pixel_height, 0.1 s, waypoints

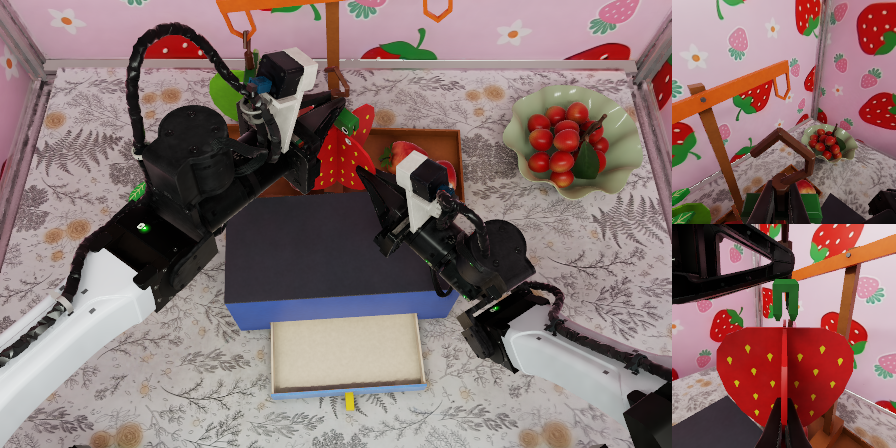R 33 600 352, -70 -12 70, 71 -1 70, 3. L -11 502 382, 69 9 72, 72 1 -69, 10. Camera 867, -1 90 43, 100 1 0

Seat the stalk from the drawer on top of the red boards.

R368175268500499500497 L331107362499502500490
